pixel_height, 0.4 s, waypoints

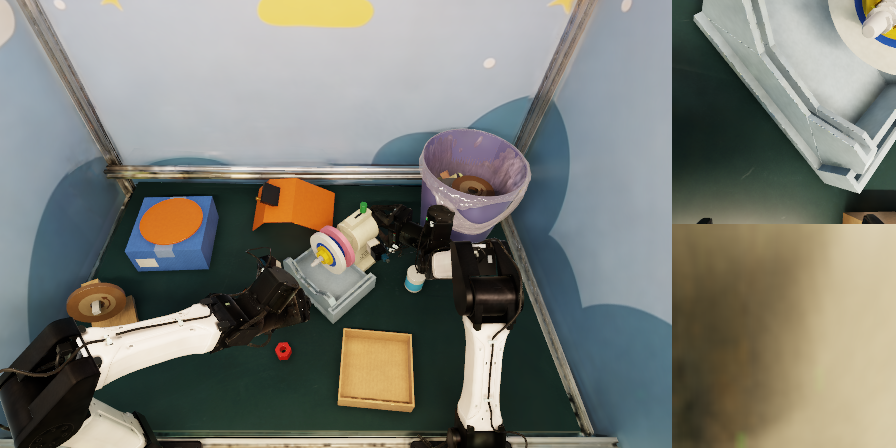R 119 772 675, -77 13 62, -9 -99 9, 51. L -82 780 418, 32 76 57, 91 -42 4, 67. Camera 882, 1 76 64, 100 -2 0

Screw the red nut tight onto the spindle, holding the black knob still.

R376217110500500500459 L283325084460477513506
